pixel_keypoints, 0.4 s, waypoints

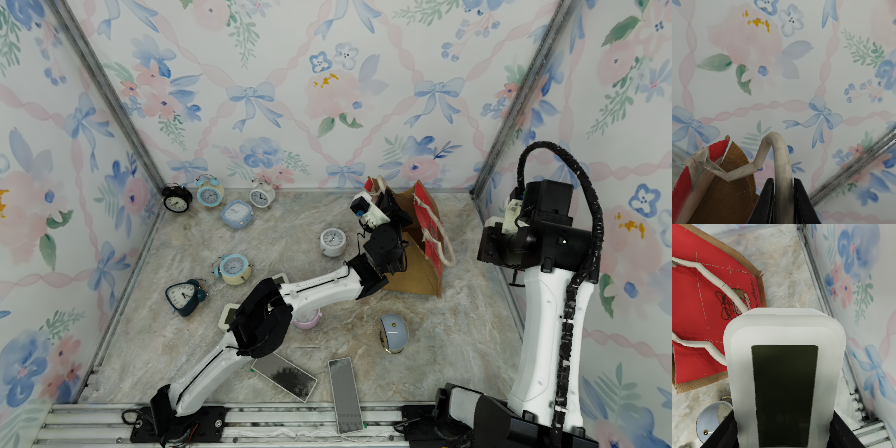R 331 54 668, 14 10 98, 96 21 -16, 52. L 125 -71 815, 0 -87 49, 68 -36 -64, 12. Camera 877, 1 -63 -78

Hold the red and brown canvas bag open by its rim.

R684537500646534498674544502 L544515470526450471523458466
